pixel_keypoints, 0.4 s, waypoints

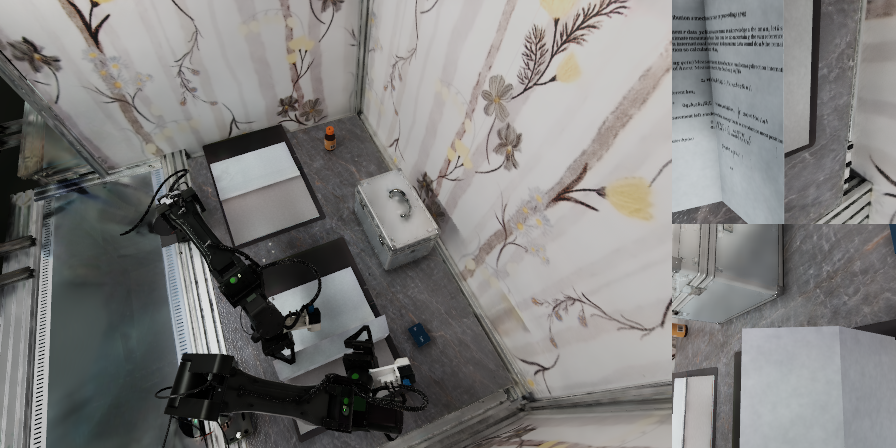R 79 292 819, 29 -46 84, 21 89 41, 95. L -110 326 826, 39 84 36, 28 27 -92, 0. Camera 1012, 0 -50 -86

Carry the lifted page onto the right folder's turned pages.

R521746499529652498537709501 L430638497453695503452690495
